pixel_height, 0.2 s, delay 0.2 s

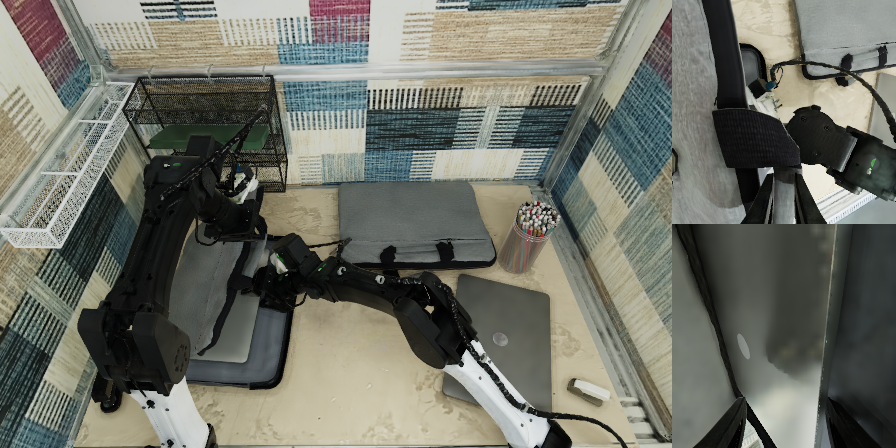R -212 834 478, -81 59 5, 58 81 -8, 55. L -173 623 496, 38 89 24, 92 -34 -18, 16. Camera 876, -2 77 64, 100 3 0

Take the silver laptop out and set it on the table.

R247296051503500533491 L264241241497503501484
